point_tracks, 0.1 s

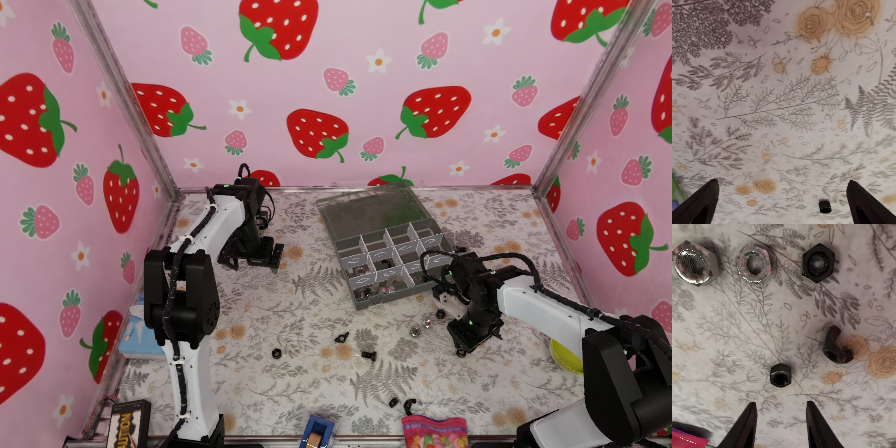R 288 260 869, 2 63 78, 84 -43 33, 38. L -196 106 953, 2 64 77, 99 8 -9, 95. Camera 900, -2 -64 -77
0: (480.2, 316.9, 0.776)
1: (456.1, 347.9, 0.860)
2: (475.0, 334.1, 0.879)
10: (246.1, 237.2, 0.861)
11: (278.8, 269.6, 0.948)
12: (232.6, 265.3, 0.958)

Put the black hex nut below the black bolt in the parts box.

0: (480.9, 319.4, 0.775)
1: (457.0, 350.1, 0.858)
2: (475.5, 336.4, 0.877)
10: (246.1, 237.2, 0.861)
11: (278.9, 269.6, 0.948)
12: (232.6, 265.3, 0.958)
